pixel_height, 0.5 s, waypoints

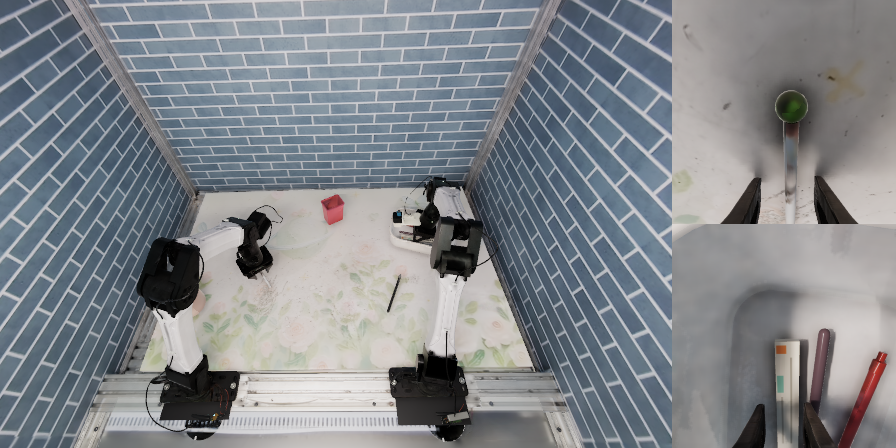R 265 855 605, -21 98 2, 16 1 99, 25. L -285 867 473, 0 100 -1, 81 1 58, 41. Camera 882, -2 79 62, 100 3 0

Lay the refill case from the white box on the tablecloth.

R416238016501500500501 L261273016500500500499
